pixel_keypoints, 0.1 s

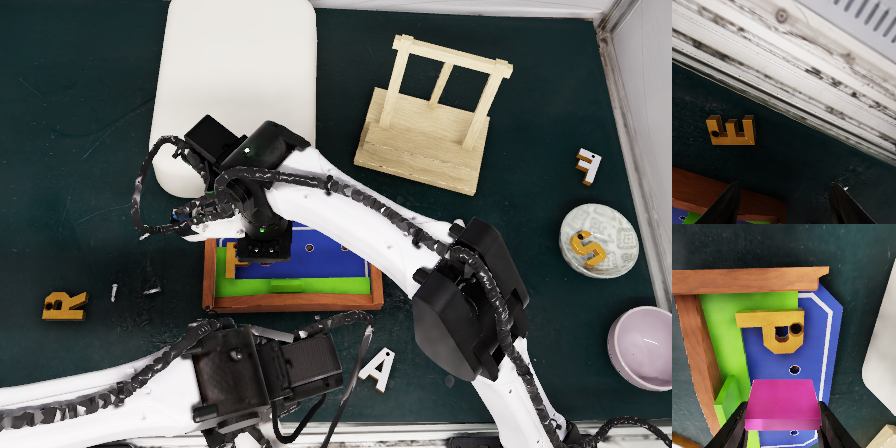R -96 25 827, -9 36 93, -1 -93 36, 47. L -105 220 724, -6 38 92, -88 41 -23, 64. Camera 860, 7 -38 -92

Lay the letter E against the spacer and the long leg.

R425483506427543515427521495 L405754500384795501443748499
